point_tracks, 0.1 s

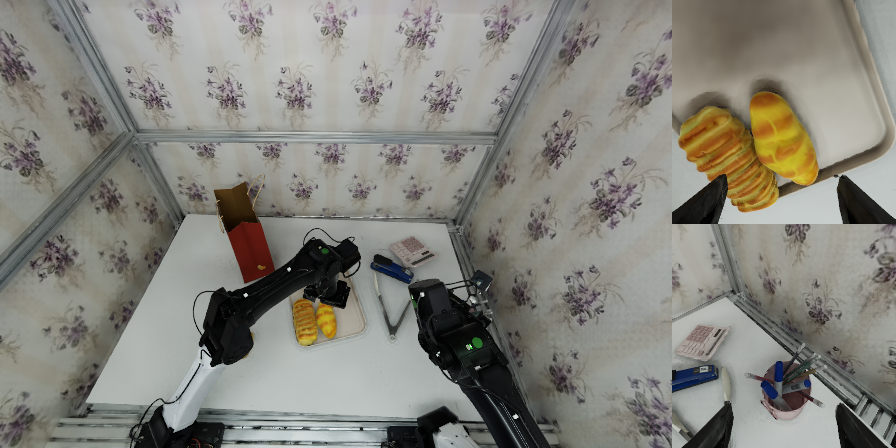R 291 181 650, 63 -13 77, 70 52 -49, 70. L -25 229 849, 1 62 78, 96 21 -18, 72. Camera 873, 1 -68 -73
0: (447.1, 325.3, 0.558)
1: (447.3, 291.3, 0.671)
2: (483.8, 317.6, 0.628)
10: (325.8, 282.5, 0.756)
11: (342.4, 305.4, 0.841)
12: (312.7, 297.6, 0.858)

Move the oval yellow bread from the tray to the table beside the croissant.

0: (447.1, 325.3, 0.558)
1: (447.3, 291.2, 0.671)
2: (483.9, 317.6, 0.627)
10: (327.5, 283.8, 0.761)
11: (343.3, 306.4, 0.847)
12: (313.9, 298.3, 0.863)
